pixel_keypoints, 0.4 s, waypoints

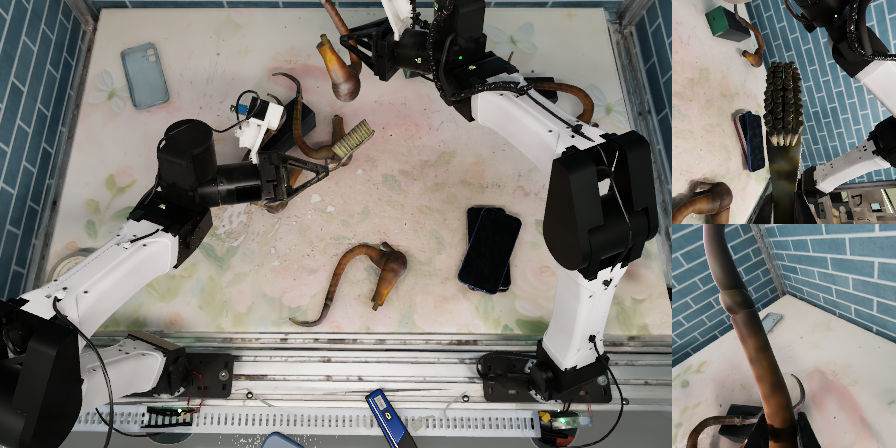R 23 -294 770, -86 -32 40, 50 -65 57, 17. L -25 -73 703, 96 -15 24, 24 -4 -97, 14. Camera 843, -1 -34 -94

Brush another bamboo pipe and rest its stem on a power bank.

R570285436512218448521223442 L371458421461425408463434391
